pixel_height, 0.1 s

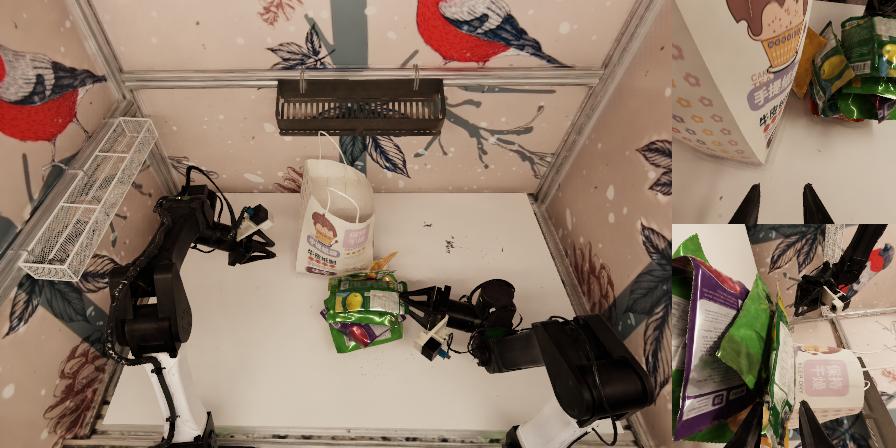R 132 764 413, -94 7 33, -2 -99 15, 26. L -174 741 542, 81 57 12, 16 -2 -99, 30. Camera 909, -2 77 64, 100 2 0

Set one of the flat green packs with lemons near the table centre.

R404302143498501500500 L270249168500500500501
